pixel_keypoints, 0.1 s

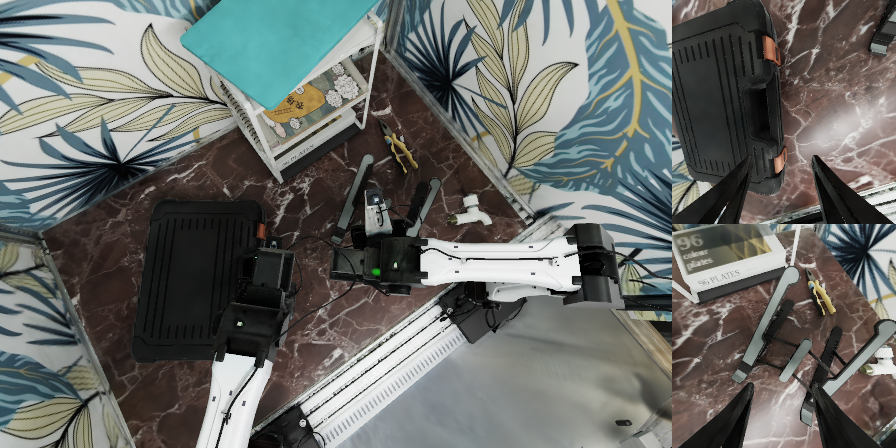R 86 -1 688, -2 -46 89, 99 -16 -6, 63. L -144 135 637, -23 -1 97, 96 13 23, 59. Camera 814, 2 -25 -97

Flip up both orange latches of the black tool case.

R547548490511506478550484479 L444646485450620490408617465
